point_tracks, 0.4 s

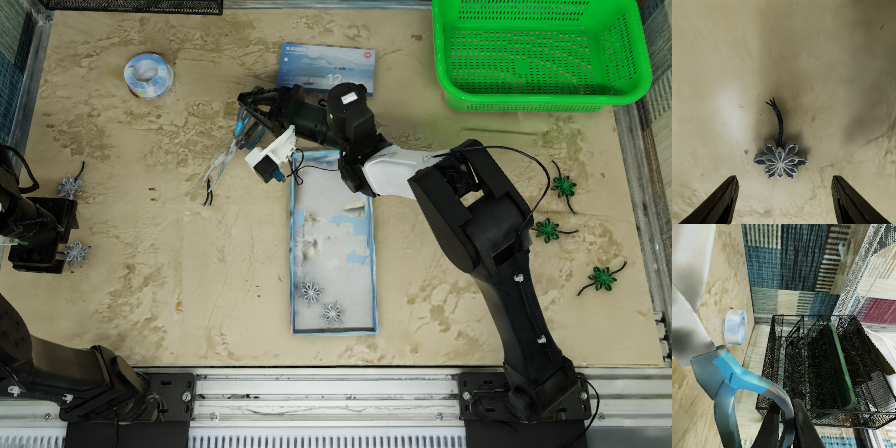R -144 -197 843, -94 -32 11, -2 -26 -96, 8. L -443 36 855, -1 32 95, 5 -95 32, 70. Camera 870, 1 -31 -95
0: (316.8, 124.3, 0.830)
1: (249.0, 106.4, 0.856)
2: (245.7, 98.0, 0.830)
10: (25.8, 222.7, 0.742)
11: (72.3, 220.2, 0.870)
12: (60.2, 273.0, 0.841)

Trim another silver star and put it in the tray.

0: (316.8, 124.4, 0.830)
1: (248.5, 105.3, 0.853)
2: (246.2, 99.3, 0.834)
10: (34.5, 229.4, 0.764)
11: (78.6, 225.8, 0.892)
12: (67.0, 277.6, 0.864)
